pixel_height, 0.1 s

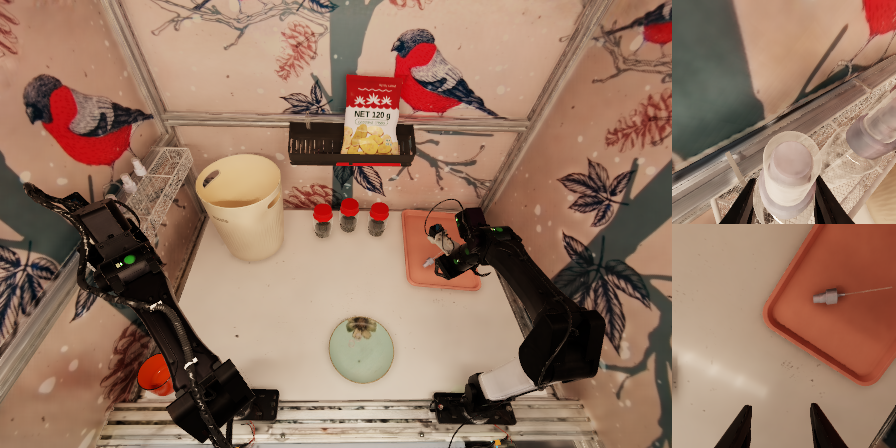R 337 738 476, -12 95 28, 87 -3 49, 40. L -481 518 400, -72 43 54, 60 0 80, 36. Camera 916, 2 75 66, 100 -3 0

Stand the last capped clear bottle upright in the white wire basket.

R444269177500500500501 L103241399502497505478
